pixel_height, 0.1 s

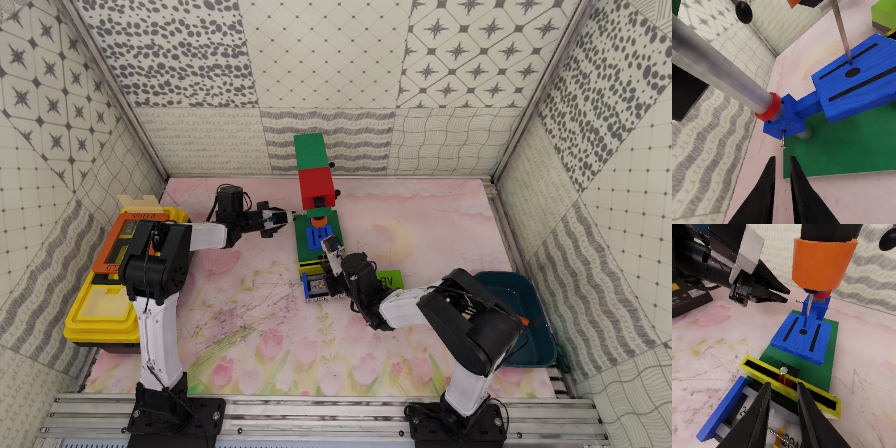R -24 789 470, -51 43 75, 83 0 56, 28. L -134 791 627, 85 32 41, 12 65 -75, 16. Camera 883, 0 80 60, 100 0 0

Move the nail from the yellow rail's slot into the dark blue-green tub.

R327261091500500501499 L291216092500500500500
